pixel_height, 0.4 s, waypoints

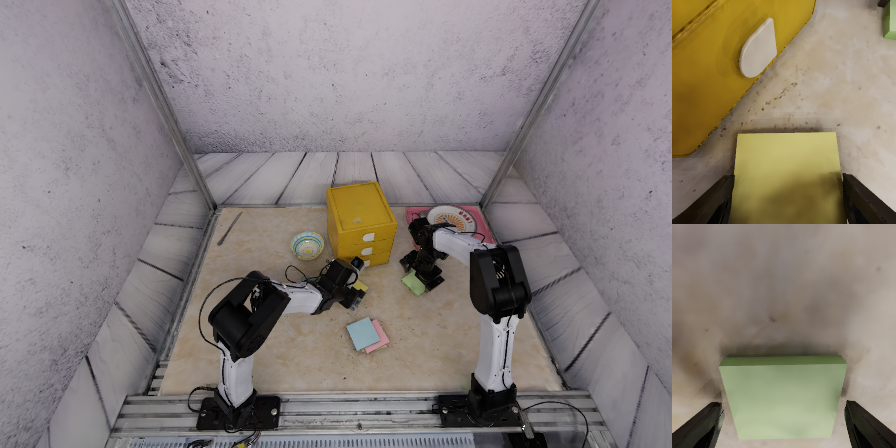R 279 862 505, 0 100 -1, 58 -1 -81, 86. L 52 858 472, 44 74 51, 76 0 -65, 74. Camera 884, 0 75 66, 100 0 0

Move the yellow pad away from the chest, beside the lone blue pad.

R418280022500500500501 L327308054503501498476
